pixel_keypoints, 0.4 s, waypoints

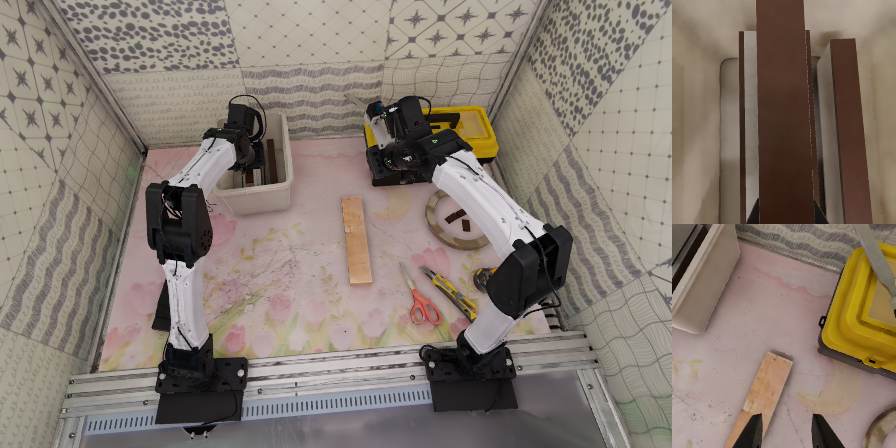R 94 -152 851, -30 -12 95, 89 -39 23, 31. L -246 -179 1050, -8 0 100, 99 -13 8, 22. Camera 920, 0 -52 -85

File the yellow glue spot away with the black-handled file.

R564398500530409499551396501 L408399512419409509412411511
